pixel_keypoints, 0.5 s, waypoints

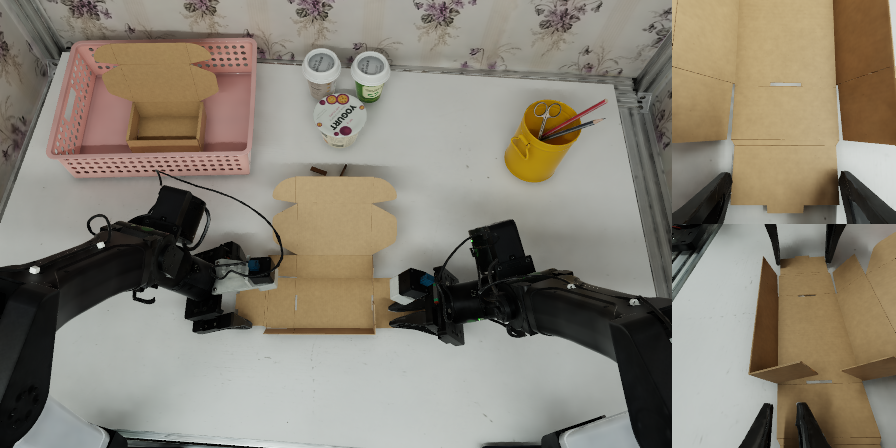R 93 138 826, -83 25 50, 3 -87 49, 15. L -142 118 862, 55 38 74, 0 89 -46, 76. Camera 842, 0 -44 -90

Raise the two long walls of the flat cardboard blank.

R649579518570647475566545514 L353576500408654502412571499
